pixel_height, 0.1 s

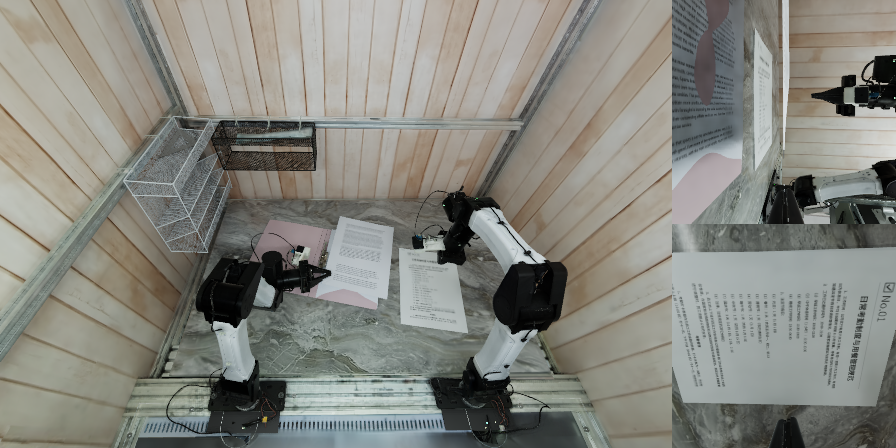R 337 737 469, -8 100 -1, 14 2 99, 0. L -25 783 451, 97 10 23, 11 -99 0, 0. Camera 876, 0 76 65, 100 -1 0

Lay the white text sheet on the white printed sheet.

R441261142502499500500 L327275083501500501499
